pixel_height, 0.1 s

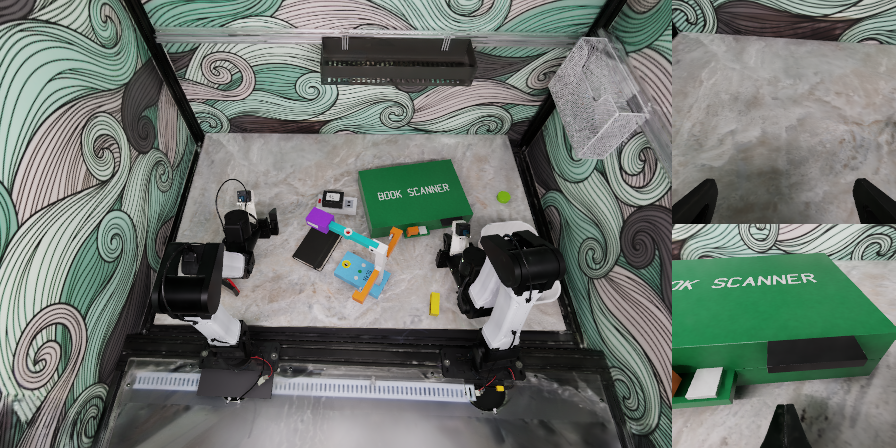R 313 919 491, -9 33 94, 100 3 8, 0. L -239 885 560, 6 43 90, 100 -7 -3, 92. Camera 956, -1 86 51, 100 1 0

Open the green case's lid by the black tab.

R450237039500504497500 L258212071
